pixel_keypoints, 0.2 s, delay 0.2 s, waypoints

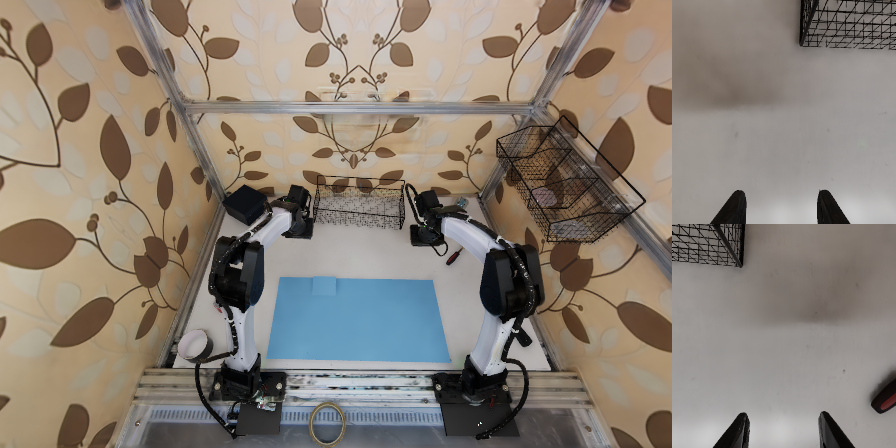R 295 59 958, 8 31 95, 100 -1 -8, 39. L -121 32 987, 6 27 96, 100 4 -8, 40. Camera 880, 0 -63 -77

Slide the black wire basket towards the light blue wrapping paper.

R587490522569497524588498525 L463478516480485518460483518
